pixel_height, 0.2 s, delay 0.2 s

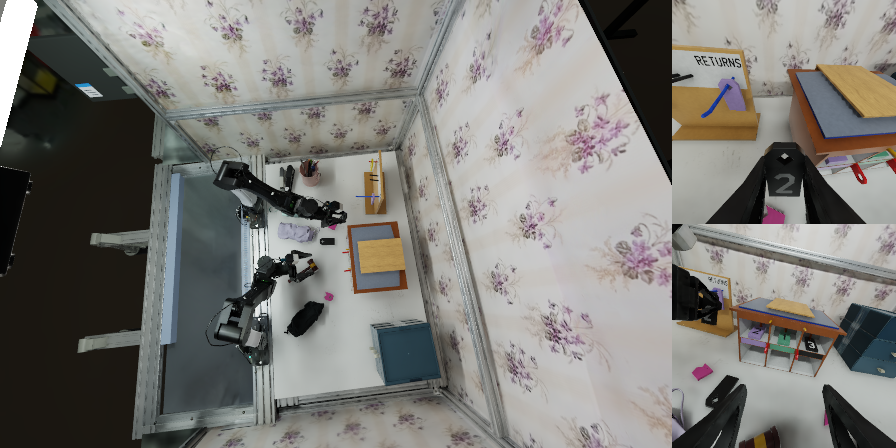R -112 1122 141, 99 6 16, 17 -19 -97, 73. L 26 1106 340, 93 35 -6, -3 -9 -100, 33. Camera 1279, 0 96 27, 100 0 0

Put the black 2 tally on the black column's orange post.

R311263161501498499499 L337231170494495542488
